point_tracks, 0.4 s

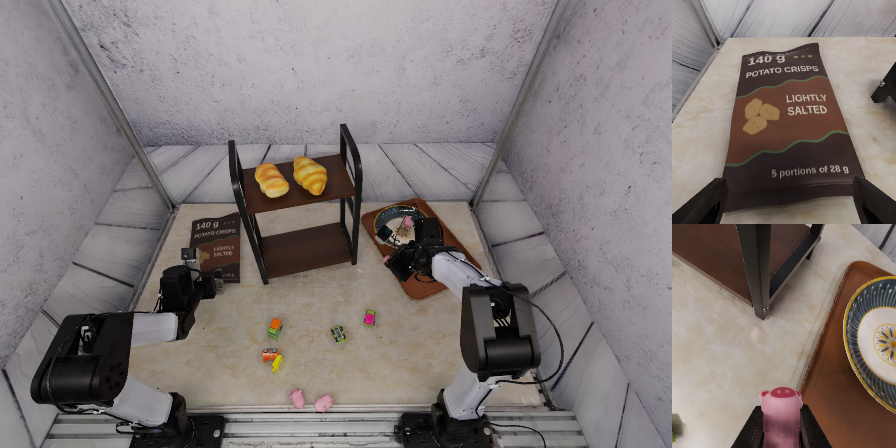R 160 109 942, -40 14 91, 68 -62 39, 22. L -390 145 943, -11 -33 94, 99 -7 10, 87. Camera 886, -1 -66 -75
0: (416.6, 259.9, 0.833)
1: (386.5, 266.2, 0.934)
2: (395.3, 256.7, 0.950)
10: (189.7, 295.8, 0.830)
11: (221.3, 272.2, 0.948)
12: (183.4, 275.2, 0.938)

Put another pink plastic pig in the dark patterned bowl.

0: (418.2, 239.7, 0.873)
1: (391.2, 240.2, 0.981)
2: (401.4, 235.9, 0.992)
10: (189.6, 295.7, 0.830)
11: (221.3, 272.1, 0.948)
12: (183.4, 275.1, 0.938)
